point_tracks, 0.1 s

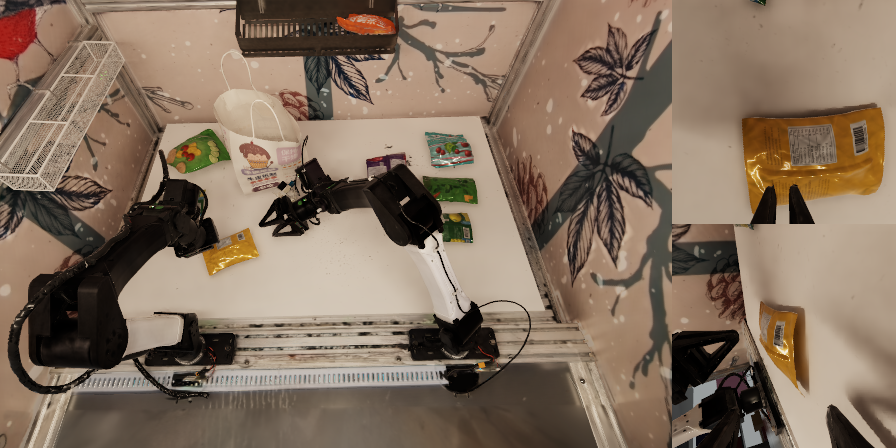R -177 11 939, -87 47 18, 39 42 82, 60. L -331 52 897, 0 25 97, 93 -37 9, 10. Camera 855, -2 -52 -85
0: (308.1, 206.7, 0.917)
1: (261.6, 221.7, 0.906)
2: (278.0, 233.9, 0.971)
10: (188.1, 233.9, 0.781)
11: (212.9, 242.2, 0.898)
12: (201.6, 246.5, 0.895)

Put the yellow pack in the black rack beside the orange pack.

0: (306.0, 206.9, 0.917)
1: (259.4, 221.8, 0.905)
2: (275.9, 233.7, 0.972)
10: (188.3, 238.0, 0.782)
11: (211.0, 248.1, 0.899)
12: (199.5, 252.3, 0.894)
